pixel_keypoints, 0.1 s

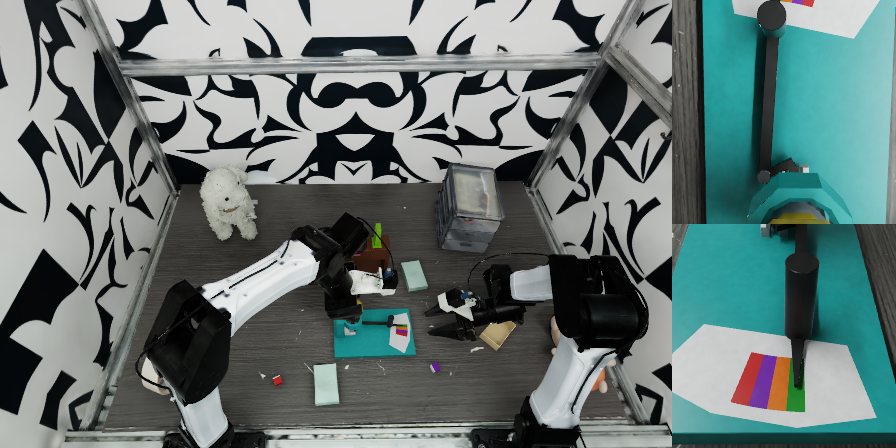R 226 233 903, -91 28 31, -3 -78 63, 45. L 37 176 826, 34 59 73, 3 77 -64, 54. Camera 889, 0 -63 -78

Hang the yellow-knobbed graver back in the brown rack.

R647631500597669497592626502 L498581500518643503516601498
